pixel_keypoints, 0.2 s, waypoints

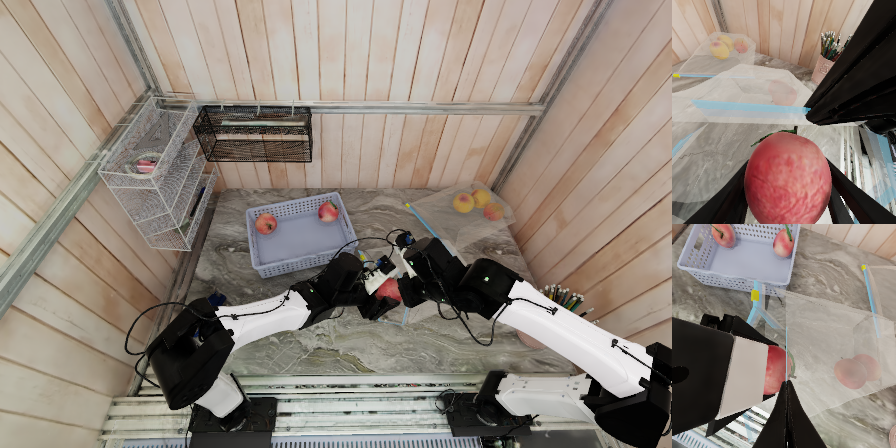R 164 136 726, -25 11 96, 90 -33 27, 1. L 132 174 778, 83 10 55, 37 64 -68, 68. Camera 882, 1 -63 -77

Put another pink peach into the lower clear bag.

R597592500566587501571584499 L514604500561626494543579506
